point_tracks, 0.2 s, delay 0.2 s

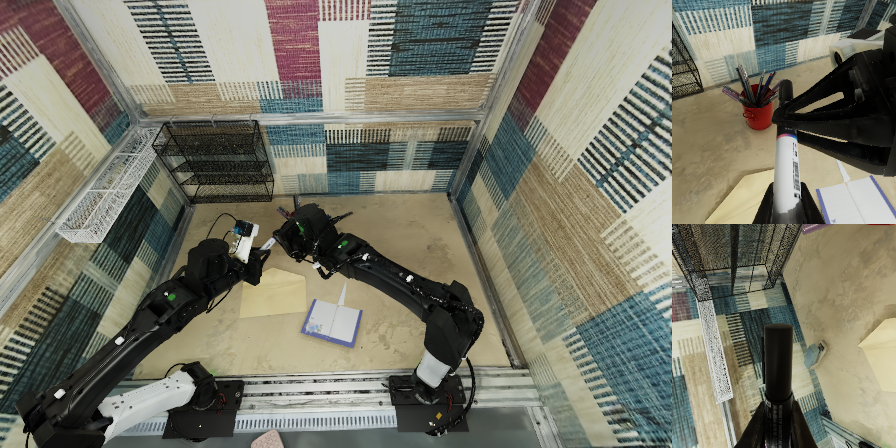R -154 31 771, -73 -11 67, 34 80 50, 16. L -188 74 738, 44 -31 84, 89 29 -35, 15. Camera 906, -2 -63 -78
0: (308.5, 242.4, 0.690)
1: (276.1, 230.4, 0.762)
2: (281.9, 240.7, 0.779)
10: (228.7, 274.0, 0.637)
11: (269.2, 254.9, 0.732)
12: (258.3, 250.4, 0.744)

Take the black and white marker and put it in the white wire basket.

0: (308.4, 242.7, 0.690)
1: (273.6, 226.7, 0.755)
2: (283.9, 245.1, 0.786)
10: (228.1, 273.7, 0.635)
11: (267.1, 253.4, 0.731)
12: (259.8, 250.5, 0.740)
